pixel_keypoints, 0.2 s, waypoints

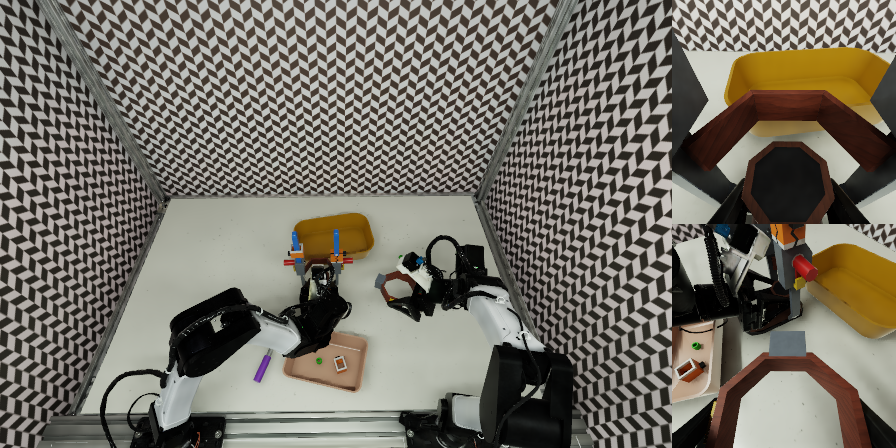R 155 161 829, -78 8 62, 42 -66 62, 85. L -45 164 944, -3 -53 85, 100 -3 1, 52. Camera 892, -1 -63 -77

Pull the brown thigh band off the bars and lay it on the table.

R614615521562622540571591504 L485635501491587501480587502
